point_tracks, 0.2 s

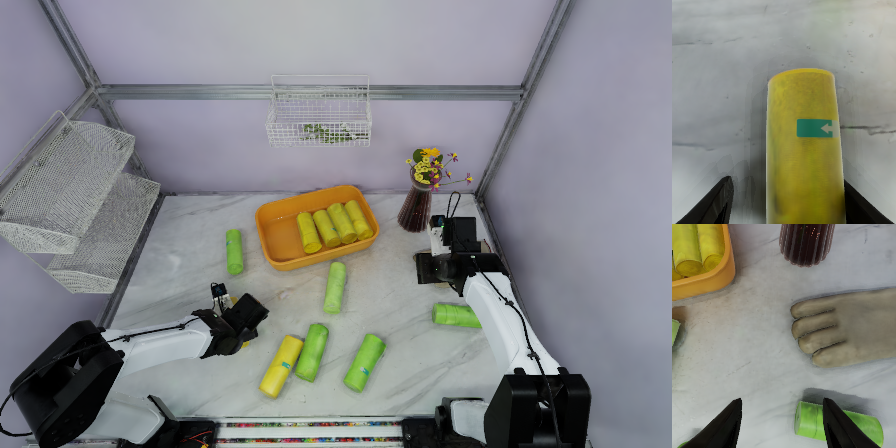R 233 103 840, -4 10 99, 100 -7 5, 57. L -268 267 891, -25 15 96, 92 -27 29, 69. Camera 883, 0 -63 -77
0: (450.4, 267.7, 0.721)
1: (416.3, 267.7, 0.838)
2: (447.6, 265.3, 0.842)
10: (230.1, 334.6, 0.776)
11: (249.1, 321.4, 0.903)
12: (214.3, 333.8, 0.878)

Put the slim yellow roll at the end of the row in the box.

0: (450.4, 267.7, 0.721)
1: (416.2, 267.7, 0.838)
2: (447.8, 265.3, 0.842)
10: (233.6, 330.6, 0.785)
11: (252.7, 316.3, 0.912)
12: (218.8, 329.3, 0.889)
